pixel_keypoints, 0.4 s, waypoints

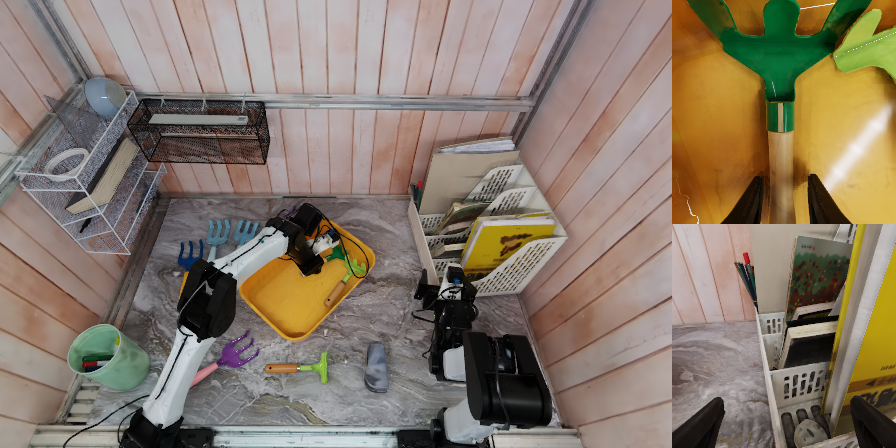R 277 133 912, 15 -68 71, 99 11 -10, 89. L -65 126 1052, 26 45 85, 57 64 -51, 31. Camera 933, 0 -61 -79

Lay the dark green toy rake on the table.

R610637500 L464541505481571508474556503
